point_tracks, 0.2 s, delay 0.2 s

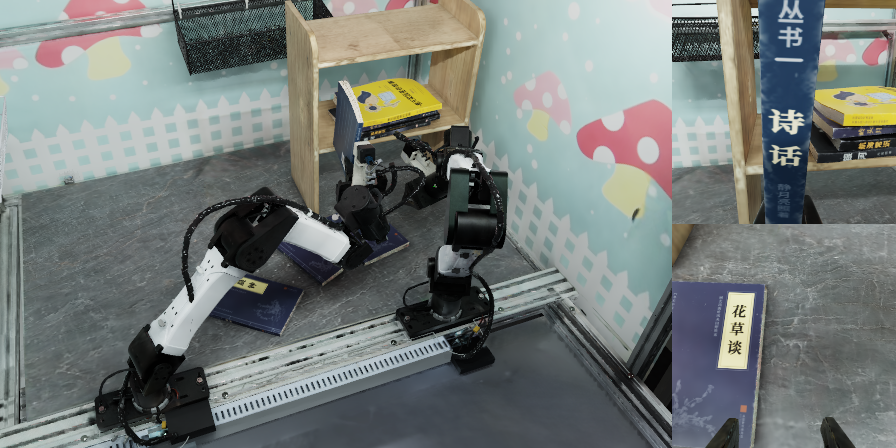R 183 -65 1449, -40 21 89, 81 -38 45, 45. L 33 -132 1327, -24 -77 60, 97 -14 22, 10. Camera 1018, 1 -75 -66
0: (443.0, 182.5, 1.342)
1: (403.8, 201.1, 1.434)
2: (424.7, 191.2, 1.464)
10: (366.6, 204.2, 1.256)
11: (358.1, 161.6, 1.331)
12: (344.6, 163.2, 1.324)

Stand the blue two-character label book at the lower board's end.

0: (442.9, 182.5, 1.342)
1: (403.6, 201.3, 1.434)
2: (424.8, 191.3, 1.464)
10: (361.7, 175.5, 1.253)
11: (346.4, 141.7, 1.339)
12: (337.6, 143.6, 1.334)
